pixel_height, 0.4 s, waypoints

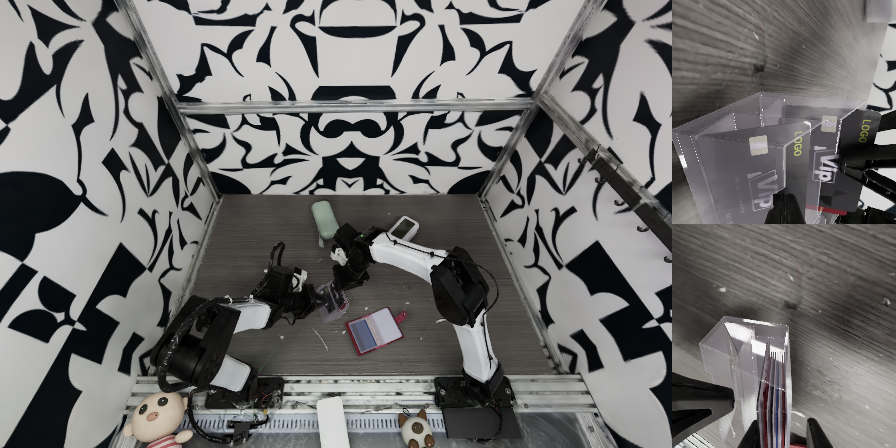R 17 829 404, -34 93 -13, 86 37 36, 24. L -38 848 368, 77 58 28, 54 -82 20, 0. Camera 896, 0 78 62, 100 0 0

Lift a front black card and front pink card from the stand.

R342286072499501498499 L324301048500500500500
